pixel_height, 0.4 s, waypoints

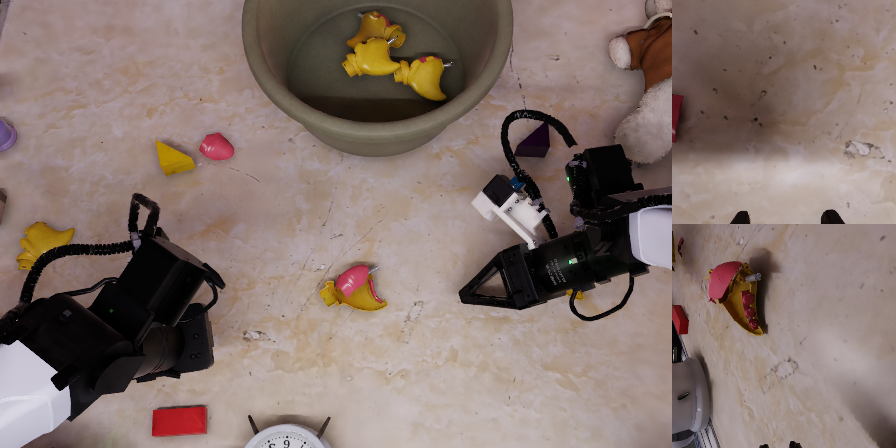R 126 801 248, -81 58 -12, 52 79 32, 11. L -198 778 193, 9 96 28, 99 -12 12, 35. Camera 850, -4 92 39, 100 4 0

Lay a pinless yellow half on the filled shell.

R473294048500500500499 L122356076474415491501
